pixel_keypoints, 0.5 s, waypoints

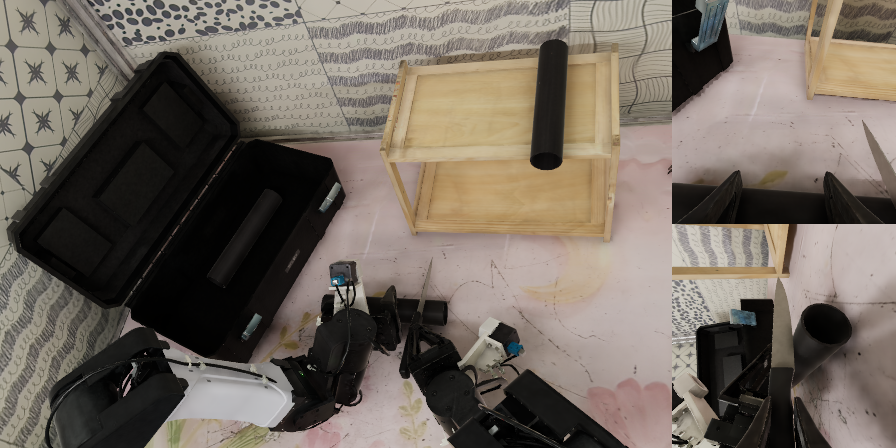R 119 161 865, -29 -55 78, 38 68 63, 18. L 56 110 934, 29 -54 79, 92 -6 -38, 61. Camera 866, -30 -53 -79

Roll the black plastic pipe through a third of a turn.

R624792485582688497586700483 L513704513560631519514628515
